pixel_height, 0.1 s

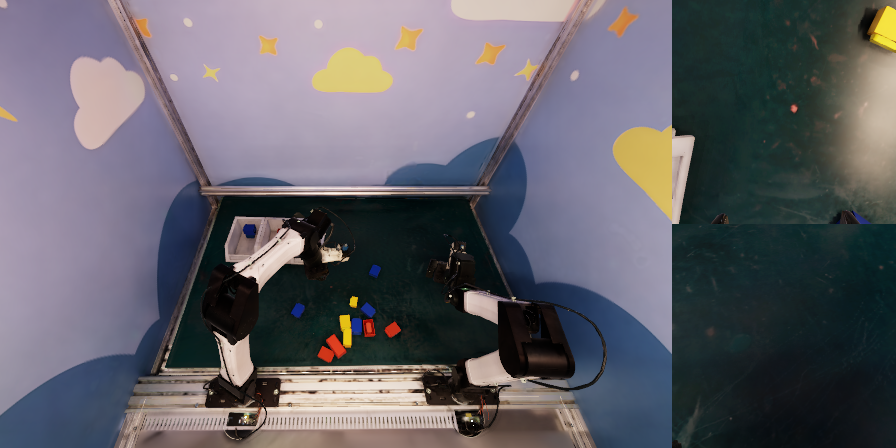R 393 846 486, 20 62 76, 97 1 -26, 97. L -50 792 439, 20 98 6, 22 2 -97, 51. Camera 908, 0 78 63, 100 0 0

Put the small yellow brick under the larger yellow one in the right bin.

R447267063500500500500 L330280105498519498499
